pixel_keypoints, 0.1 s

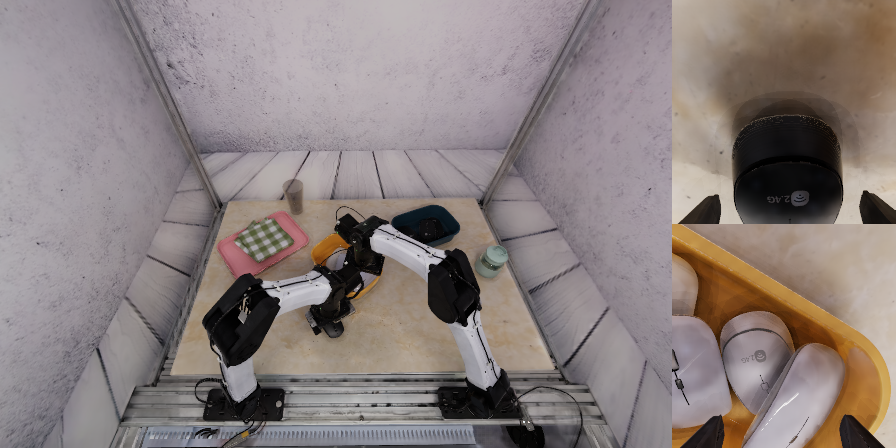R 91 147 933, 7 51 86, 96 21 -19, 66. L -15 298 870, 2 64 77, 86 -40 31, 80. Camera 885, -1 -65 -76

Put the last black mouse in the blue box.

R527544506516564503538571505 L494621491510633494479660488
